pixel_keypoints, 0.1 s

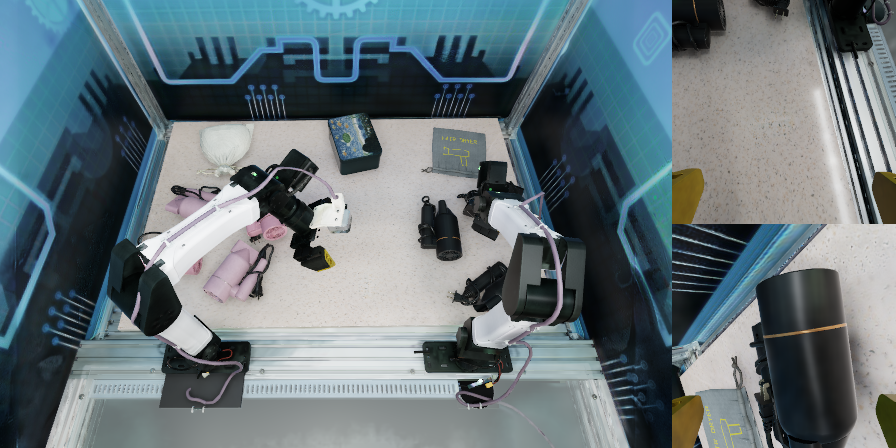R 431 -34 994, 54 3 84, -40 89 22, 90. L -5 44 821, 65 53 54, -16 79 -59, 92. Camera 943, 0 -50 -87

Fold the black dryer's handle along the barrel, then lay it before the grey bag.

R654474480673449484651512482 L458485500493566498502498502
